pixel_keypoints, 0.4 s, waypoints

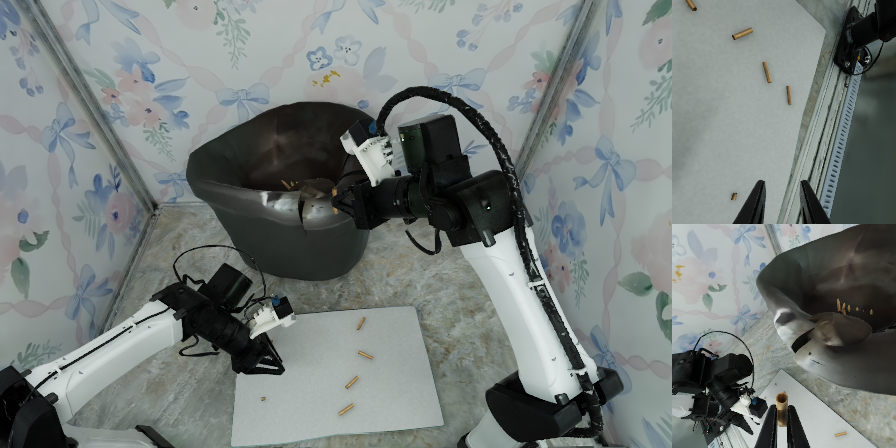R 7 -37 601, -72 0 69, 65 -32 69, 6. L -117 278 739, 67 63 40, 32 24 -92, 25. Camera 876, -4 -66 -75

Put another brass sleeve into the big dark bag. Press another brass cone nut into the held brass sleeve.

R552434540499432564508426549 L396679504434741523430713524
